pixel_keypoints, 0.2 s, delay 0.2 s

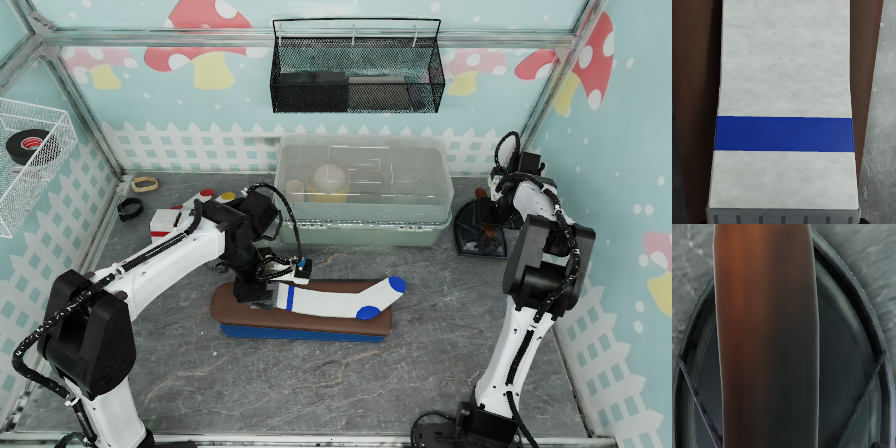R 388 -7 1023, 0 25 97, 100 8 -2, 62. L -141 143 835, 22 62 75, -1 77 -64, 57. Camera 871, 2 -61 -79

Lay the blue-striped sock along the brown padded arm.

R670471496636487498665489498 L399561528414617546416596513
